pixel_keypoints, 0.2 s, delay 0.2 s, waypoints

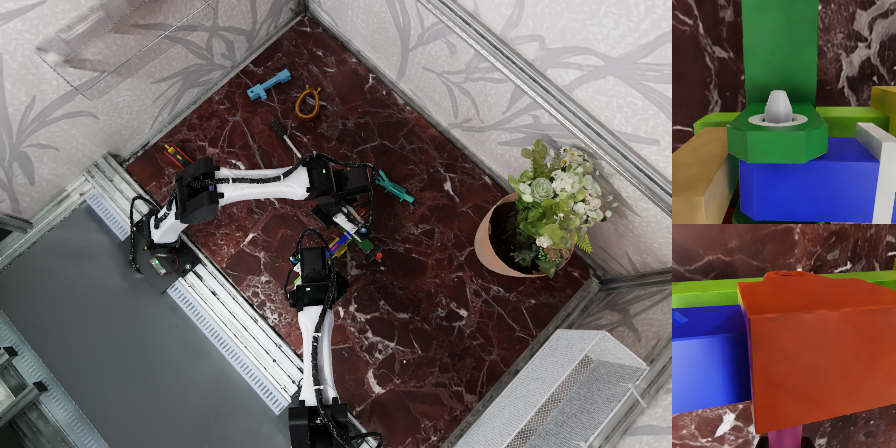R -4 155 1082, 23 5 97, 68 -72 -12, 12. L 10 -12 1134, 18 38 91, -70 70 -15, 24. Camera 1166, 0 -21 -98

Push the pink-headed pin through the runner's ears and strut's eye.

R487599500496597500502588501 L495463500501497502507488499
